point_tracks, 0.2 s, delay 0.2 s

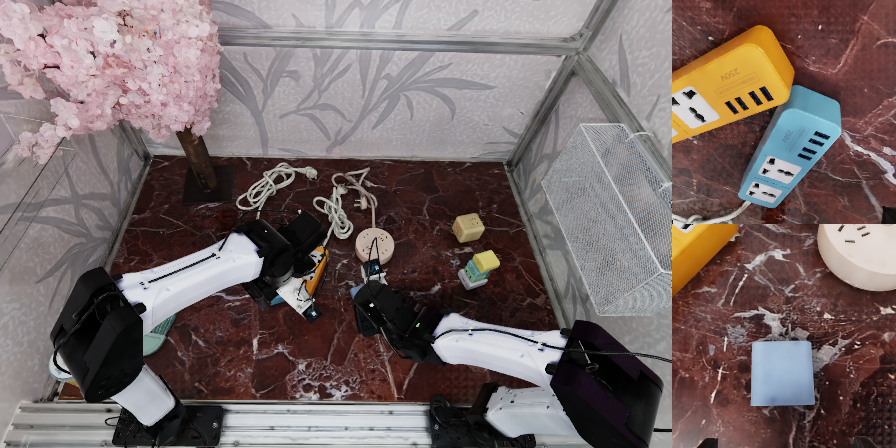R 77 177 834, -22 -8 97, 95 -24 20, 60. L -119 120 807, -9 30 95, -75 61 -27, 92. Camera 854, 2 -57 -82
0: (390.1, 321.2, 0.717)
1: (353.9, 308.6, 0.826)
2: (387.2, 298.4, 0.842)
10: (277.9, 269.2, 0.693)
11: (260.3, 296.9, 0.792)
12: (301.1, 263.2, 0.822)

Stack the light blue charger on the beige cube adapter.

0: (383.3, 315.0, 0.754)
1: (349.0, 304.7, 0.862)
2: (381.0, 294.3, 0.879)
10: (278.0, 269.3, 0.693)
11: (260.3, 297.1, 0.792)
12: (301.3, 263.2, 0.822)
